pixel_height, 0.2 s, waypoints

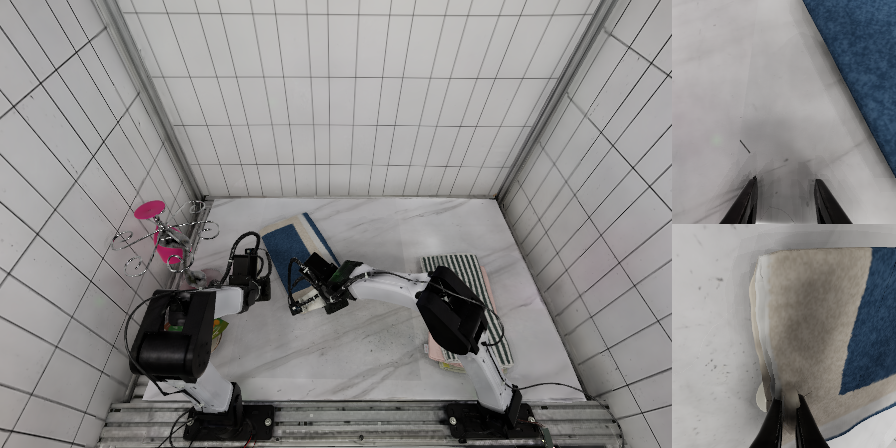R -27 848 443, -18 91 36, -42 -40 81, 9. L -236 862 479, -4 82 57, 100 -1 7, 38. Camera 879, 0 76 65, 100 0 0

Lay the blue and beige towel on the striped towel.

R328255143510501505491 L257288014499500500499
